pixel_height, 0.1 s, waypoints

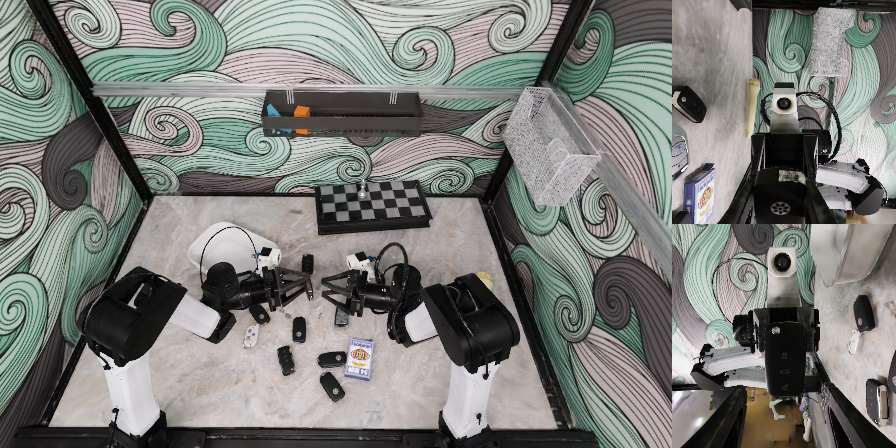R -18 734 430, -98 1 18, 1 100 -3, 51. L -71 736 448, 97 1 24, 0 -100 2, 32. Camera 887, 0 76 65, 100 0 0

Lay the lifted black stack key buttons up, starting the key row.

R315291152501502499501 L304282151500500500468
